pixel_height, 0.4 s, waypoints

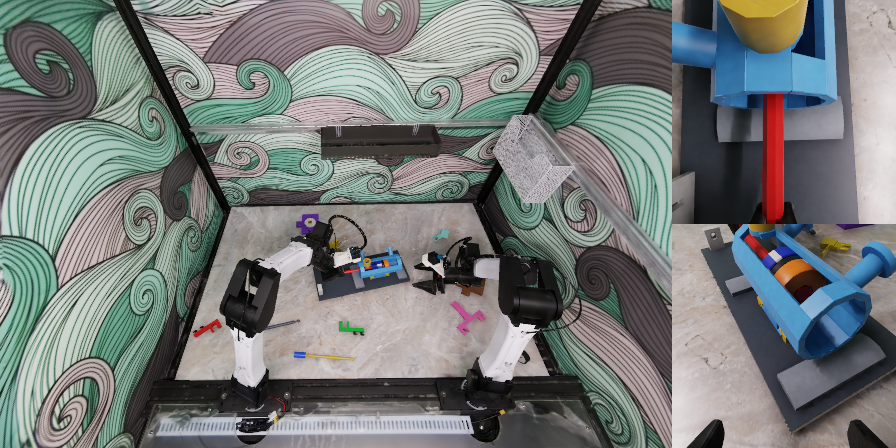R 264 852 464, -89 41 22, 26 5 97, 69. L 0 844 475, 51 85 11, 20 1 -98, 10. Camera 905, -2 77 64, 100 2 0

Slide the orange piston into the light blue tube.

R417276053500500500501 L347272060498499501490
